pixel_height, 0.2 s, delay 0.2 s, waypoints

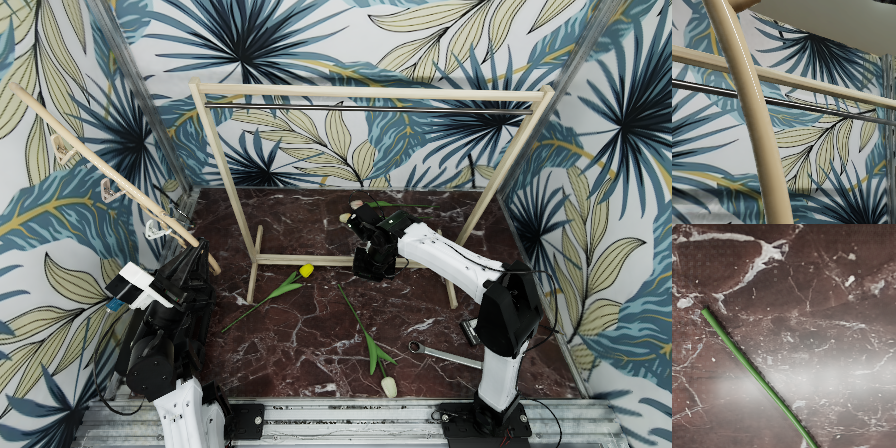R 97 755 419, -14 99 9, 98 15 -16, 9. L -211 445 301, 43 -58 69, 83 -4 -55, 7. Camera 881, 2 79 62, 100 -2 0

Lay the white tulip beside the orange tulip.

R370295132497467490522 L200247436500500499493
